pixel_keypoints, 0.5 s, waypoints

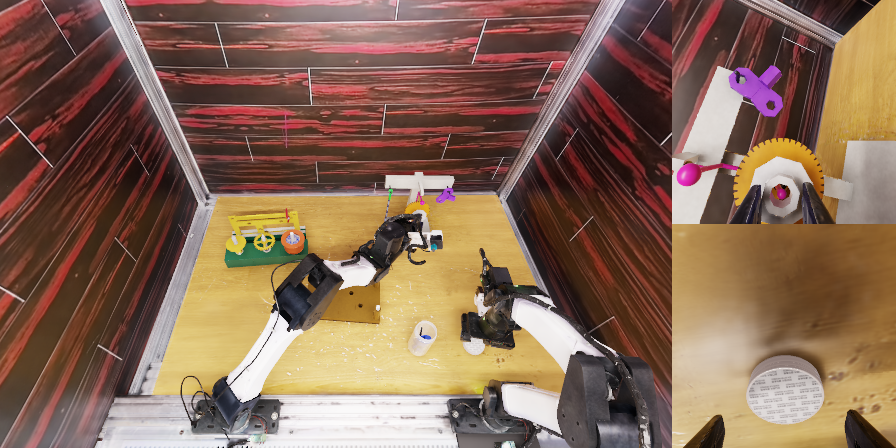R 375 306 835, 0 63 77, 98 15 -12, 75. L 248 -11 950, 65 -54 53, 26 82 51, 22. Camera 885, -1 -63 -77

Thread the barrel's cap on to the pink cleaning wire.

R659647499625668499657677501 L559527507582497501581490513
